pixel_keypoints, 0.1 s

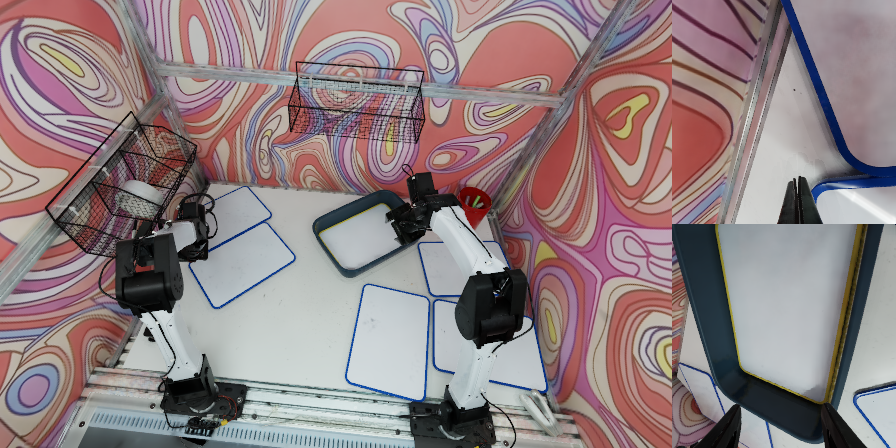R 170 17 912, -30 24 93, 45 89 -8, 54. L -483 109 987, -54 39 75, 83 11 54, 0. Camera 881, 3 -63 -78

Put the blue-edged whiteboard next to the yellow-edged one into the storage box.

R578493500550490500564527500 L361535513357554512350554512
